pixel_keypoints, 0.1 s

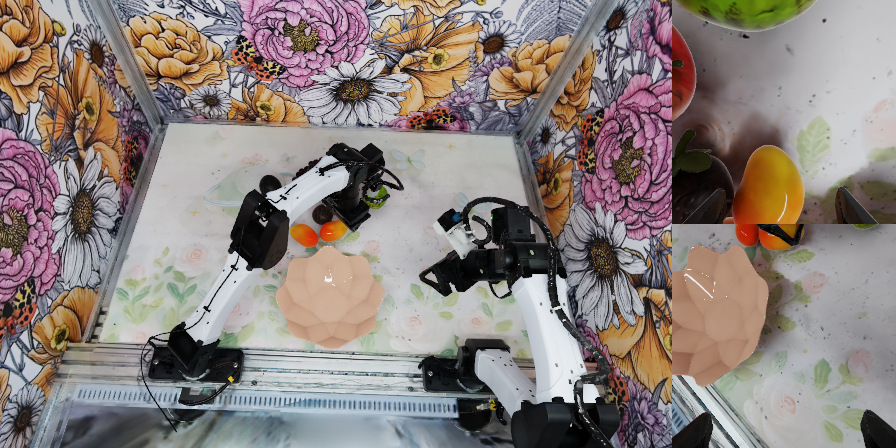R 215 91 868, -55 12 83, 75 -36 55, 91. L 25 -11 1082, -1 49 87, 66 66 -37, 68. Camera 982, 2 -51 -86

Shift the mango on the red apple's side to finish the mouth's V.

R650561500584582498618547502 L511457501520509502499480499
